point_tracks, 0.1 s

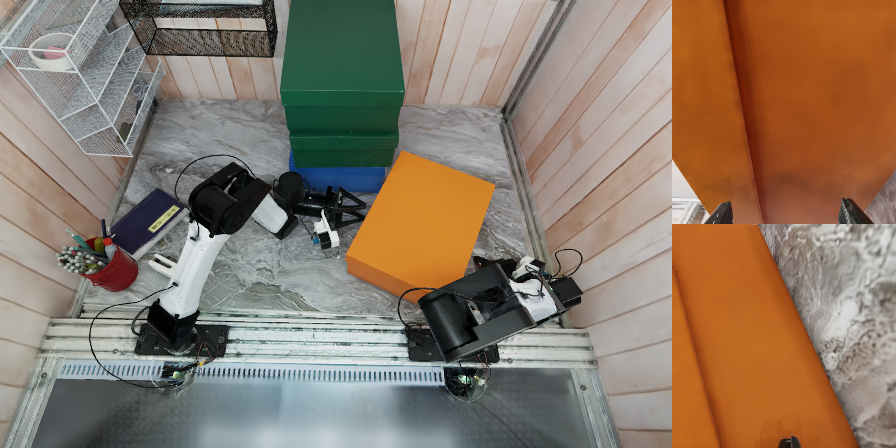R 338 85 872, -22 -50 84, 11 84 53, 0. L 61 -31 934, 99 14 -9, 0 51 86, 51. Camera 860, 0 -49 -87
0: (509.7, 293.0, 0.771)
1: (478.8, 256.6, 0.866)
2: (478.0, 263.3, 0.877)
10: (313.8, 205.5, 0.945)
11: (359.4, 219.0, 0.965)
12: (360.8, 204.0, 0.904)

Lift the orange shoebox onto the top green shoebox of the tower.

0: (504.2, 290.2, 0.780)
1: (472.9, 255.3, 0.876)
2: (471.5, 262.2, 0.886)
10: (320.7, 204.4, 0.949)
11: (366.0, 218.8, 0.965)
12: (367.4, 204.5, 0.904)
